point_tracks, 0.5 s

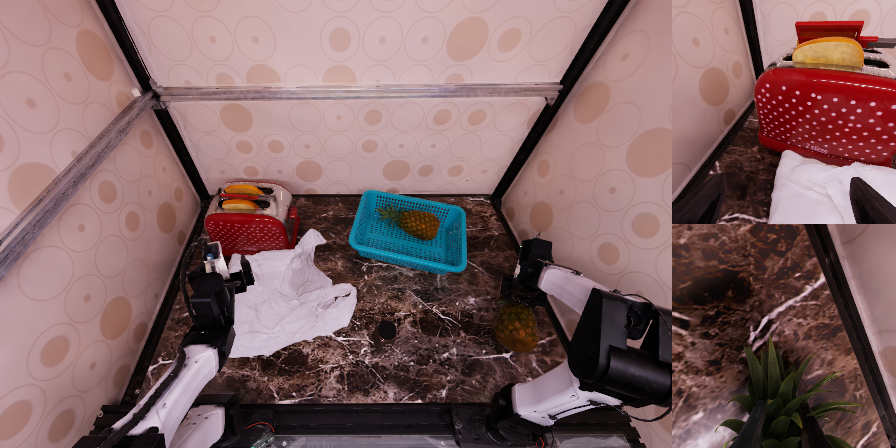R 524 209 811, 36 42 83, 87 17 -46, 18. L -290 100 729, -27 -55 79, 96 -17 22, 89. Camera 796, 0 -64 -77
0: (526.0, 286.4, 0.711)
1: (509.7, 294.4, 0.819)
2: (525.1, 298.3, 0.802)
10: (222.0, 297.5, 0.634)
11: (245.8, 258.6, 0.741)
12: (202.0, 266.8, 0.717)

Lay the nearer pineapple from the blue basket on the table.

0: (527.2, 287.6, 0.713)
1: (504.7, 292.2, 0.832)
2: (535.8, 300.6, 0.794)
